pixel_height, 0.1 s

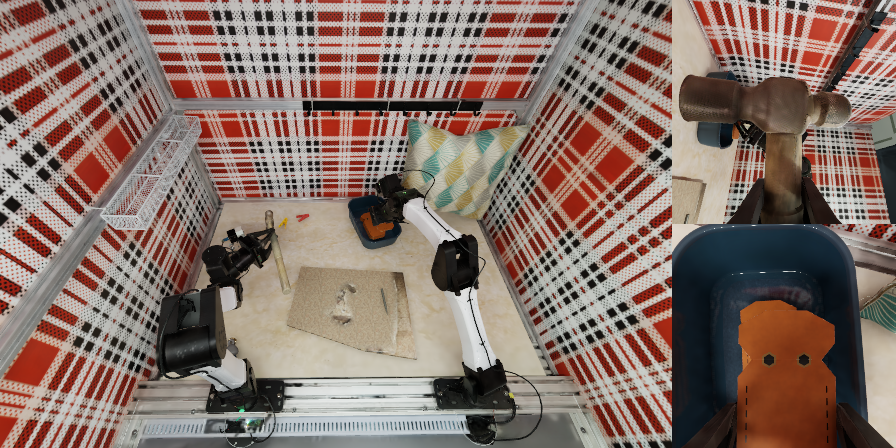R 184 785 697, -10 87 49, 97 -4 26, 64. L -188 662 513, 64 -2 77, -7 -100 4, 21. Camera 884, 1 76 64, 100 -1 0

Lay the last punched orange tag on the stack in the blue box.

R378210125510493506495 L272235222500500500479
